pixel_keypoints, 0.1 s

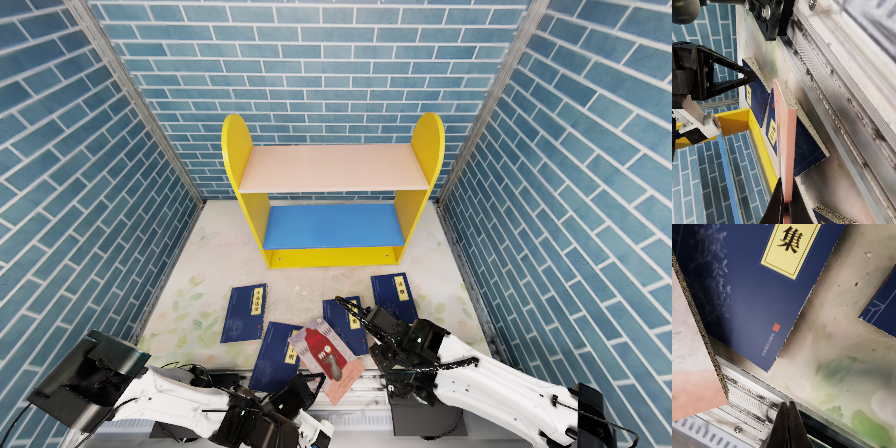R 125 366 654, -19 55 81, 84 -34 43, 0. L -40 401 598, 69 -10 72, -40 77 50, 3. Camera 801, 1 -64 -77

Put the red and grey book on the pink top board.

R561683498541694498546689498 L445776496483730494485726500
